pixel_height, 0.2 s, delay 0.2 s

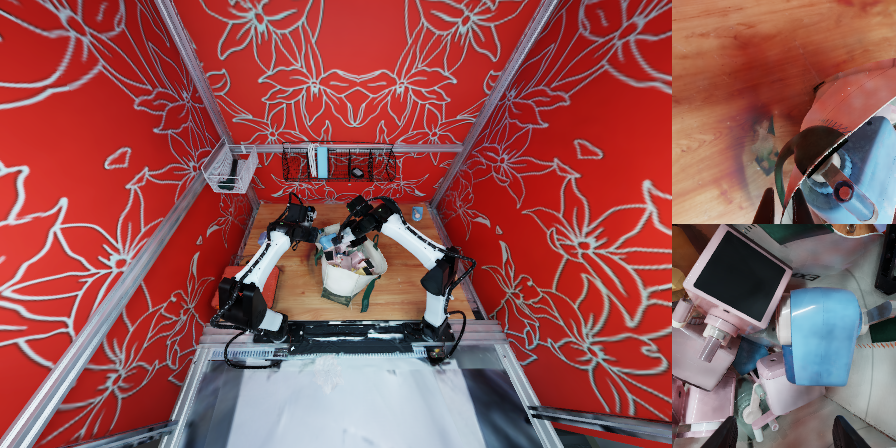R 44 663 466, -45 87 18, -48 -41 77, 57. L -97 680 500, 31 81 50, 93 -15 -33, 10. Camera 879, 0 77 64, 100 -1 0

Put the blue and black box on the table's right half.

R339237209512488524531 L313235198500498502490
